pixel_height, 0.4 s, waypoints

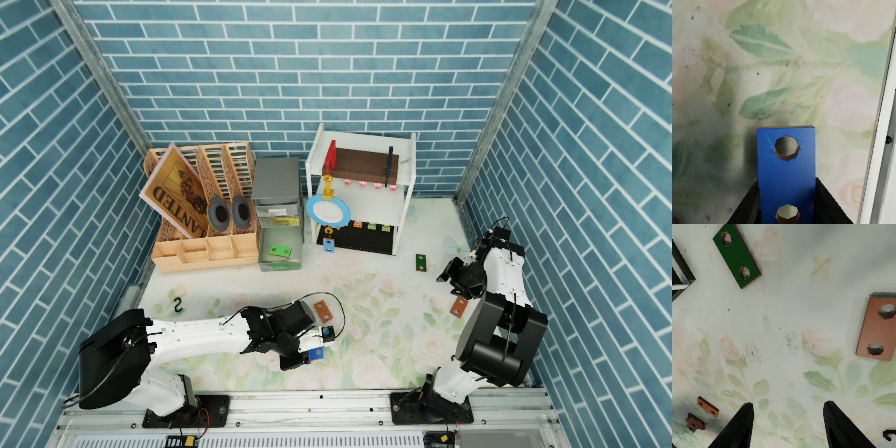R 321 780 419, -28 93 23, 75 36 -55, 51. L -76 855 250, 38 93 2, 19 -5 -98, 34. Camera 894, 0 77 64, 100 -1 0

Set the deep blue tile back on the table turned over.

R467294070472502467501 L306355016504500503495
